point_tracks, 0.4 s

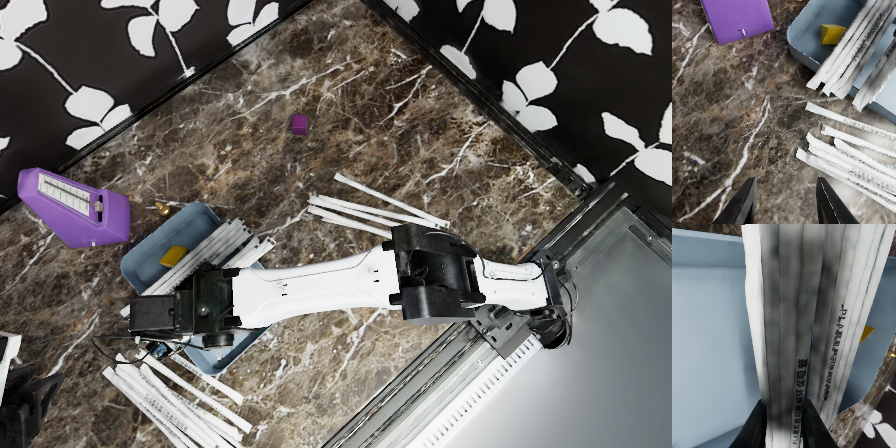R -206 107 721, -29 -6 95, -62 -75 -23, 27. L -415 216 601, 12 -29 95, 98 18 -6, 43. Camera 781, 0 -30 -96
0: (215.1, 304.9, 0.606)
1: (222.8, 298.1, 0.726)
2: (203.5, 277.9, 0.715)
10: (-43.2, 445.3, 0.487)
11: (59.9, 383.4, 0.599)
12: (17.7, 374.1, 0.603)

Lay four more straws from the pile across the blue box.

0: (213.1, 306.5, 0.598)
1: (218.9, 297.9, 0.717)
2: (200.1, 278.7, 0.706)
10: (-43.2, 445.3, 0.487)
11: (60.0, 383.4, 0.599)
12: (17.6, 374.1, 0.603)
